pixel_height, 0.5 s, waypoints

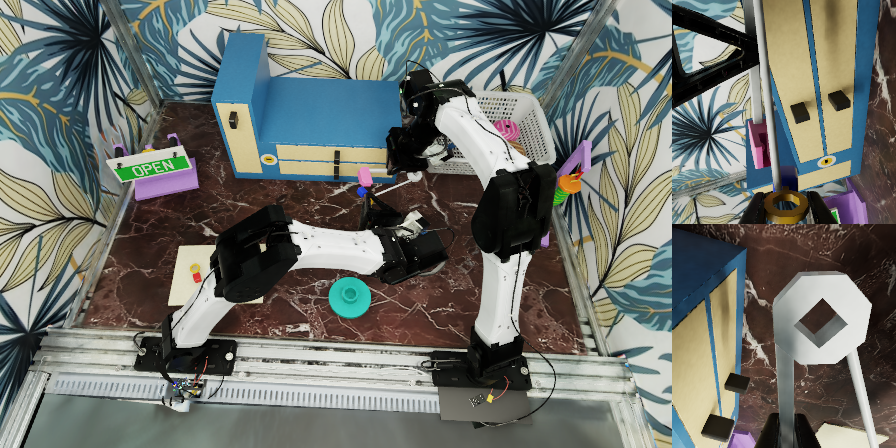R 143 697 571, -30 95 10, 20 17 -96, 7. L 87 696 479, -24 12 96, -22 96 -17, 22. Camera 848, 2 86 52, 100 -2 0

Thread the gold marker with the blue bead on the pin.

R391169151500500500493 L368200154501500500478
